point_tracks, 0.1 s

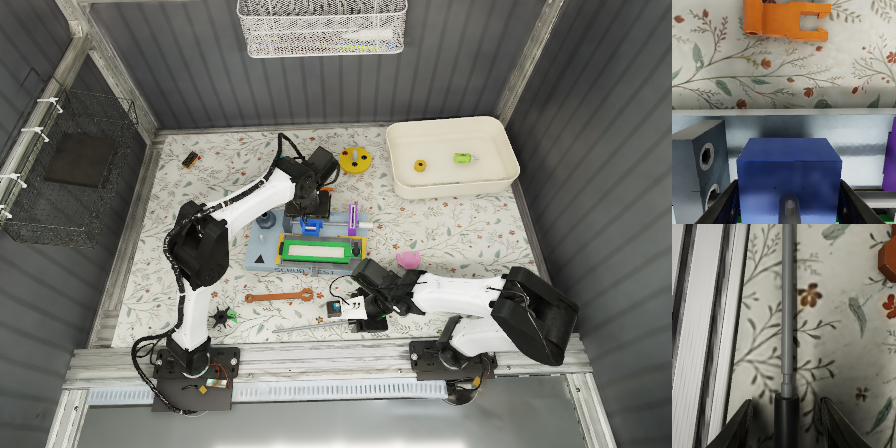R 44 240 952, -48 49 73, -14 -86 49, 49. L -64 -30 1026, 6 27 96, 100 4 -7, 60. Camera 959, -3 -50 -86
0: (381.0, 303.7, 0.865)
1: (356.1, 334.1, 0.935)
2: (351.5, 306.9, 0.969)
10: (306.1, 197.8, 0.910)
11: (326.8, 213.5, 1.023)
12: (297.2, 212.2, 1.028)

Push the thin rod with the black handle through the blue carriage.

0: (381.0, 303.7, 0.865)
1: (355.8, 332.7, 0.937)
2: (351.8, 308.1, 0.968)
10: (306.1, 197.9, 0.910)
11: (326.4, 213.5, 1.023)
12: (297.5, 212.2, 1.028)
